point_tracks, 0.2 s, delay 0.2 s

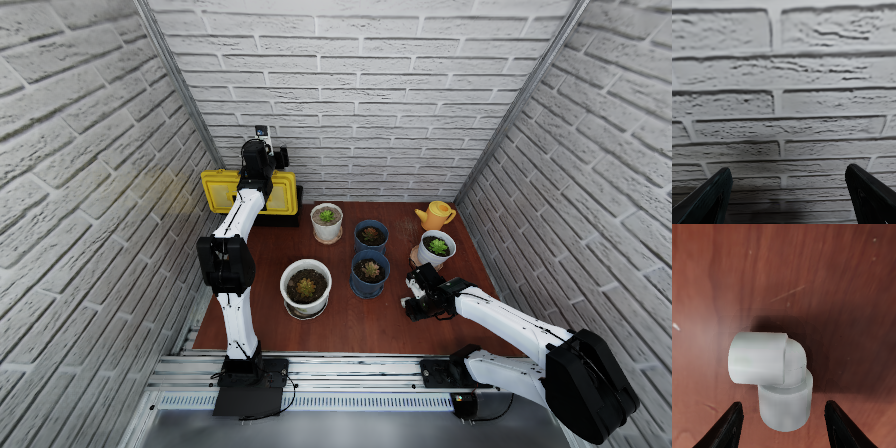R 285 307 742, -6 54 84, 97 -16 18, 62. L -232 -283 781, 2 -75 66, 100 2 -1, 77. Camera 802, 1 -63 -78
0: (431.6, 303.2, 0.641)
1: (406.0, 313.7, 0.734)
2: (426.9, 308.3, 0.749)
10: (266.0, 166.2, 0.701)
11: (286.6, 148.2, 0.780)
12: (260.6, 147.8, 0.781)

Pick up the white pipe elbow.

0: (425.5, 298.6, 0.668)
1: (403.7, 313.1, 0.754)
2: (424.3, 307.9, 0.767)
10: (266.0, 166.2, 0.701)
11: (286.7, 148.2, 0.780)
12: (260.5, 147.8, 0.781)
